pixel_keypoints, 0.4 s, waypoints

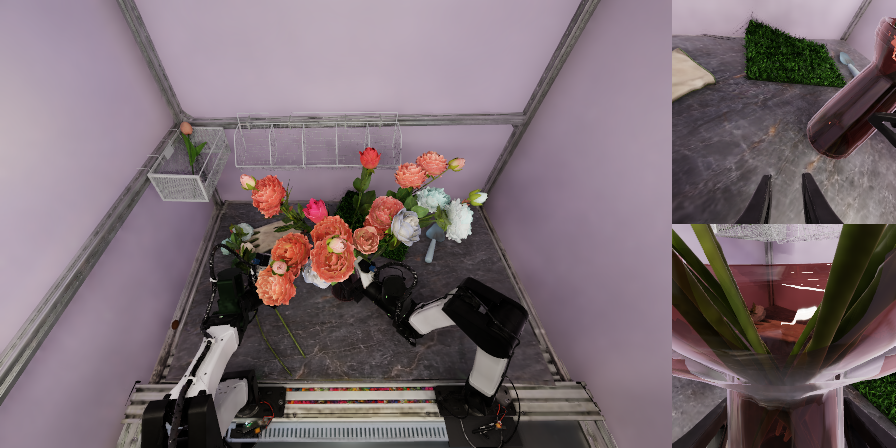R 33 143 858, -72 -48 51, 69 -55 47, 78. L -154 168 833, 60 -26 76, 80 19 -57, 23. Camera 878, -1 -65 -76

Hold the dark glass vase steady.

R534608485509564521525554483 L420613490460584467449571474
